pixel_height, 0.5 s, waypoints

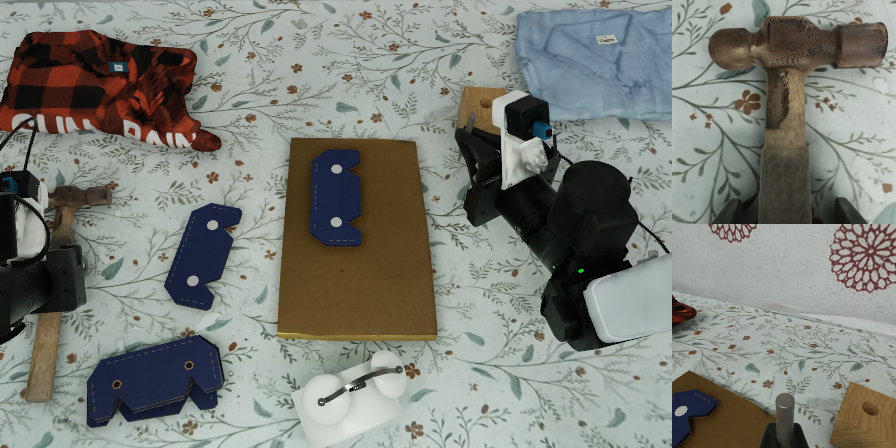R 155 580 425, -47 13 87, 88 1 47, 7. L -319 681 309, -4 82 57, 100 0 8, 53. Camera 696, 1 88 48, 100 -1 0

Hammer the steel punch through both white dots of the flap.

R468138118501500500494 L056266018501500500499
